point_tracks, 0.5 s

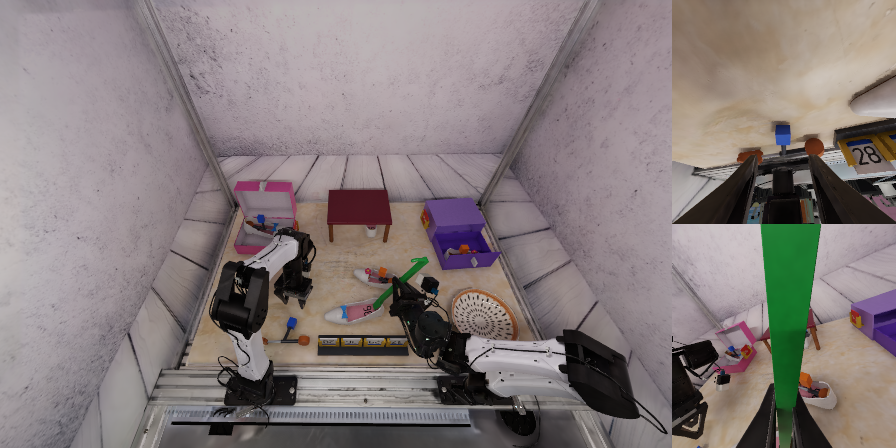R 182 167 772, -22 -70 68, 91 10 40, 13. L -136 256 874, -4 87 50, 96 18 -24, 51. Camera 902, -2 -65 -76
0: (416.9, 321.3, 0.691)
1: (394.3, 281.8, 0.766)
2: (403.7, 282.0, 0.779)
10: (292.7, 274.0, 0.814)
11: (304.3, 305.2, 0.865)
12: (284.4, 299.9, 0.882)

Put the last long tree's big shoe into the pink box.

0: (417.3, 321.2, 0.686)
1: (396.1, 281.0, 0.760)
2: (401.5, 281.1, 0.769)
10: (290.8, 281.4, 0.817)
11: (301.6, 313.6, 0.862)
12: (282.1, 307.9, 0.880)
